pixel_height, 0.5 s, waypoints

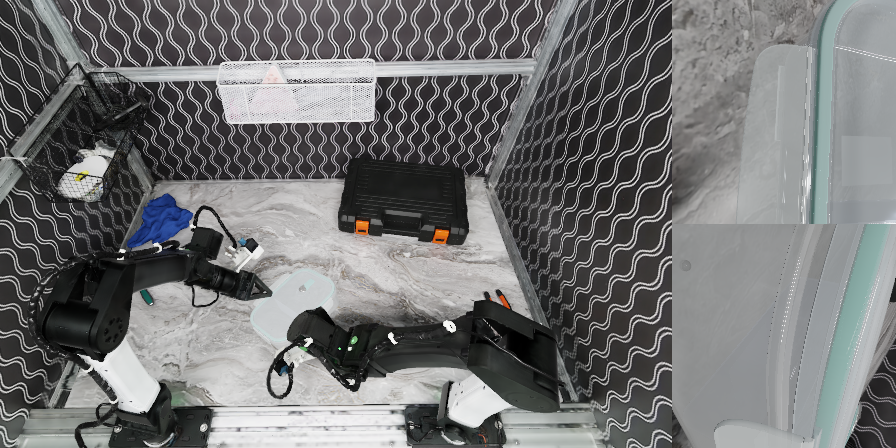R -69 776 355, -36 64 68, -50 -75 44, 37. L -195 811 448, 76 65 6, 60 -66 -45, 37. Camera 869, -1 77 64, 100 2 0

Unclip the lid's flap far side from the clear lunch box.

R331315059495469481495 L264288059501471504496
